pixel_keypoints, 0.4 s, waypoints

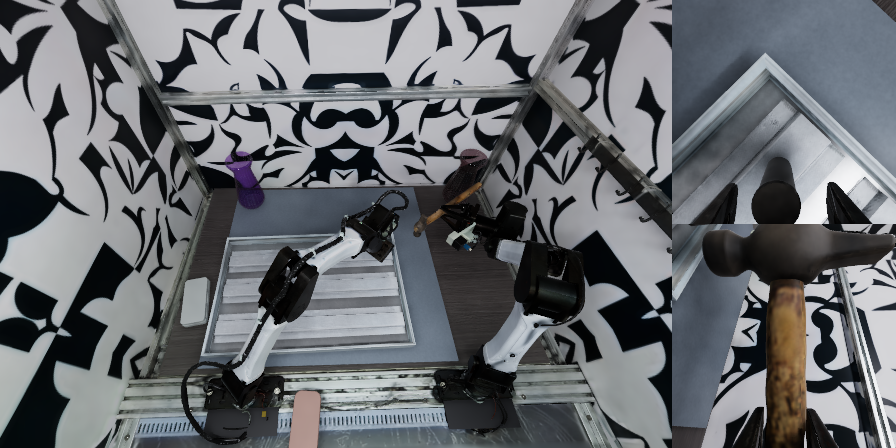R 338 -38 892, -86 -37 35, -4 -63 -77, 25. L 144 79 953, 33 23 91, 73 55 -40, 56. Camera 880, 0 -60 -80

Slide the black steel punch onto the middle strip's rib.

R646504505606487495608480517 L535527505552547503532526507
